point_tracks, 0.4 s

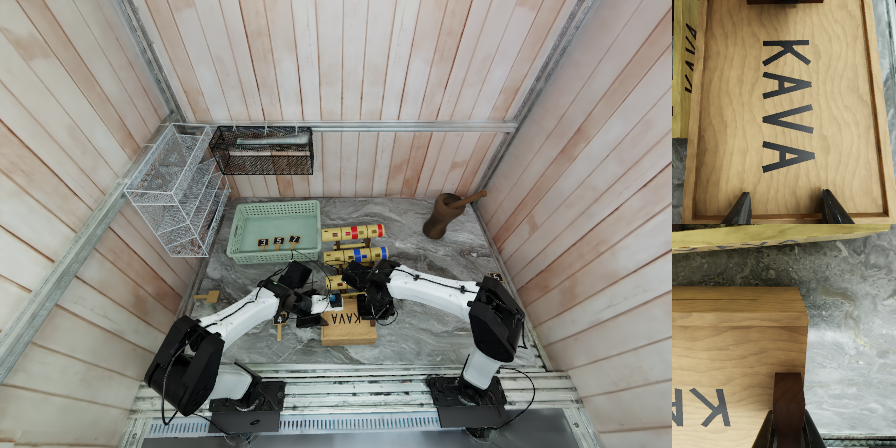R 111 282 837, 0 64 77, 100 -2 2, 14. L -35 284 839, 59 51 63, 2 77 -63, 41. Camera 904, 0 -63 -77
0: (376.7, 299.3, 0.745)
1: (366.9, 316.4, 0.836)
2: (377.9, 316.1, 0.837)
10: (298.0, 304.0, 0.763)
11: (324.4, 326.7, 0.819)
12: (324.6, 307.0, 0.858)

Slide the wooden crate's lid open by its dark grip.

0: (391.1, 298.7, 0.745)
1: (381.6, 315.8, 0.836)
2: (388.8, 315.6, 0.837)
10: (298.1, 304.4, 0.763)
11: (323.6, 327.2, 0.821)
12: (323.7, 307.8, 0.860)
